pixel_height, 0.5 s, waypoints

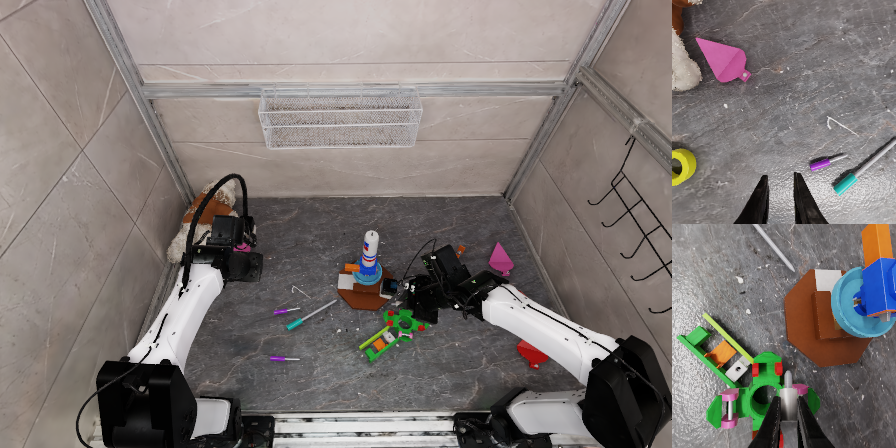R 168 770 384, -47 84 28, 18 -22 96, 12. L -219 720 458, 3 87 50, 100 2 -10, 18. Camera 897, 0 77 64, 100 0 0

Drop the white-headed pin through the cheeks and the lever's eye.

R400314153504478464488 L249268177500500500501
